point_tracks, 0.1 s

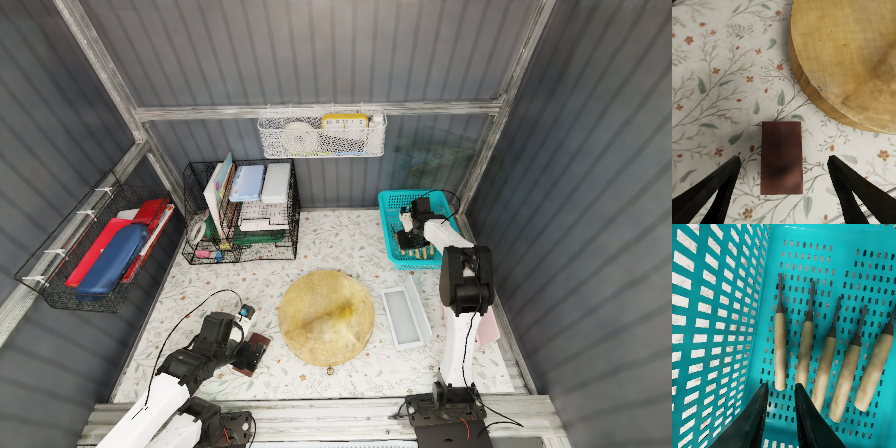R 256 73 1040, -9 30 95, 98 -13 14, 26. L -249 341 809, 22 19 96, 92 27 -27, 90. Camera 899, -3 -65 -76
0: (417.4, 235.3, 0.926)
1: (399.7, 244.8, 1.037)
2: (411.4, 243.1, 1.043)
10: (224.0, 353.2, 0.695)
11: (265.6, 350.4, 0.795)
12: (233.4, 335.7, 0.824)

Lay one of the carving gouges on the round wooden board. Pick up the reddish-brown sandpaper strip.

0: (417.8, 235.7, 0.930)
1: (400.1, 245.9, 1.039)
2: (411.5, 244.2, 1.046)
